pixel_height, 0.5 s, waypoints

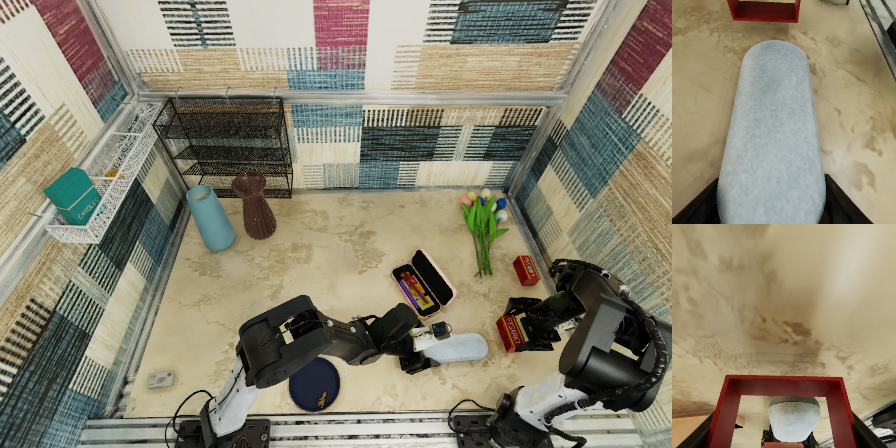R 432 819 320, -33 94 -1, 8 2 -100, 78. L 232 856 291, 81 58 6, 8 0 -100, 66. Camera 875, -1 77 63, 100 1 0

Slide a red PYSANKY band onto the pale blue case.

R508340032498499508489 L431349019500499500490
